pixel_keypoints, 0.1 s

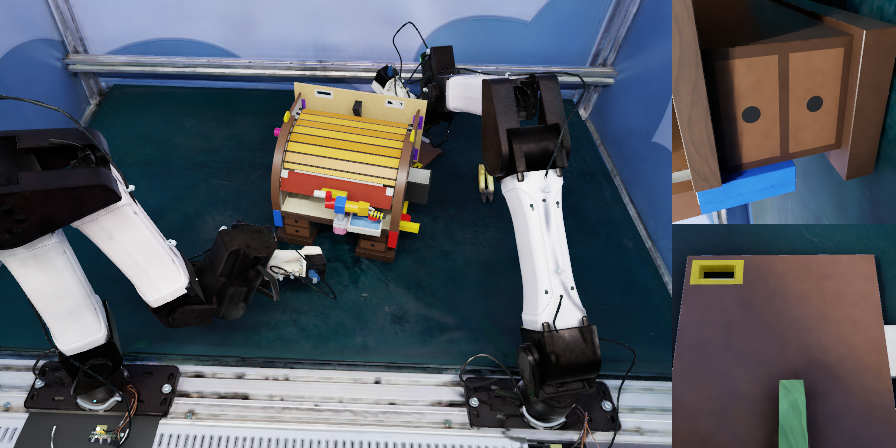R 112 -203 1081, -52 13 84, 67 -54 50, 30. L -114 12 834, 19 -48 86, -10 86 50, 0. Camera 686, 0 -68 -74

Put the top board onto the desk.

R588334500545367502558353499 L407572500432519500432504500
